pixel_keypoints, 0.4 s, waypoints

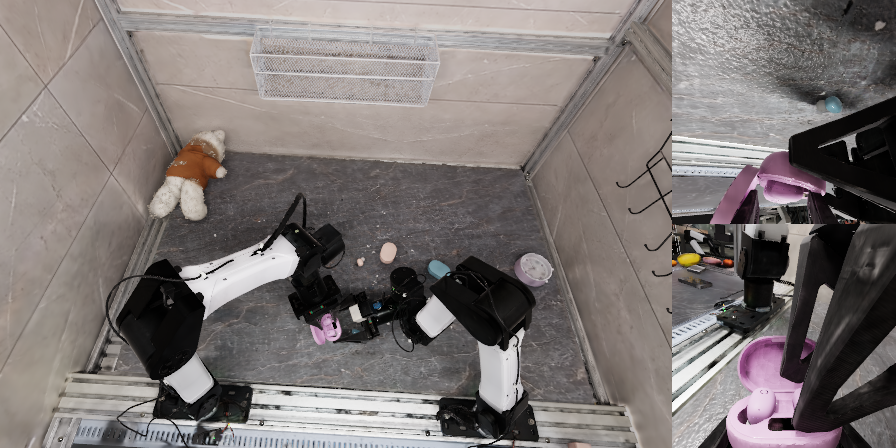R -2 234 801, -95 29 -9, -30 -87 40, 59. L -21 213 776, 28 77 57, 89 -44 15, 29. Camera 869, 3 -55 -83

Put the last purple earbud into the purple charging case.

R548628500503675503495631498 L470583476497632477480647479
